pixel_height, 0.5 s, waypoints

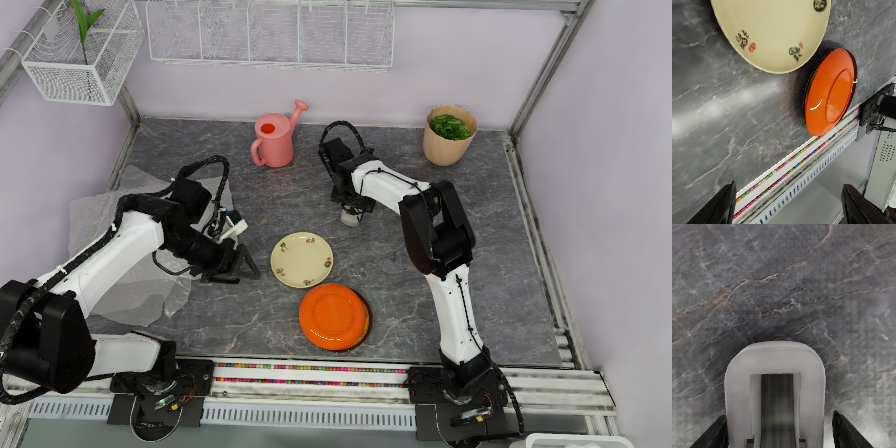R 78 863 632, 18 88 44, 94 -2 -34, 62. L -171 773 362, 63 77 -12, 75 -64 -14, 66. Camera 901, 2 84 54, 100 -3 0

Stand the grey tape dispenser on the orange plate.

R356198041497497501450 L243277129500500500501
